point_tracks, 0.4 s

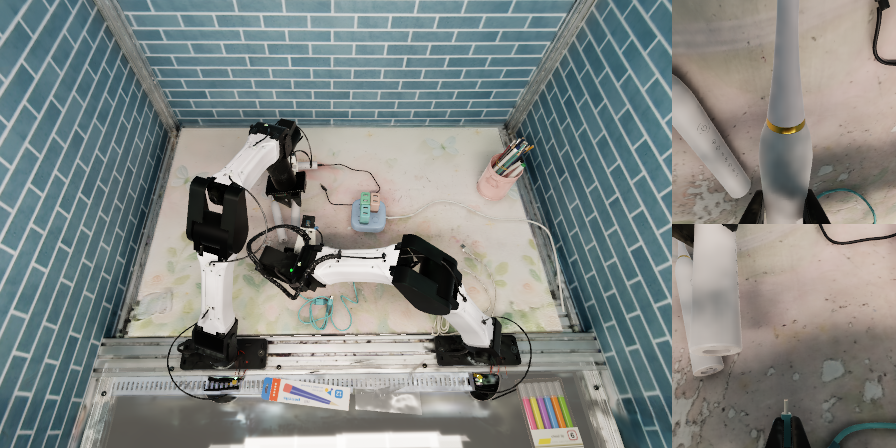R -81 69 964, -2 -26 96, 99 12 6, 4. L -113 -57 994, 18 55 81, 98 -9 -15, 23. Camera 930, 1 -49 -87
0: (302.5, 267.3, 0.848)
1: (300.9, 249.6, 0.963)
2: (310.1, 250.7, 0.964)
10: (281.8, 173.9, 0.897)
11: (302.4, 202.3, 0.991)
12: (287.1, 203.8, 0.998)

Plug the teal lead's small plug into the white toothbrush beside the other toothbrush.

0: (301.1, 265.9, 0.816)
1: (296.5, 244.5, 0.927)
2: (304.4, 245.0, 0.929)
10: (284.2, 168.9, 0.880)
11: (303.2, 197.7, 0.975)
12: (296.2, 198.5, 0.979)
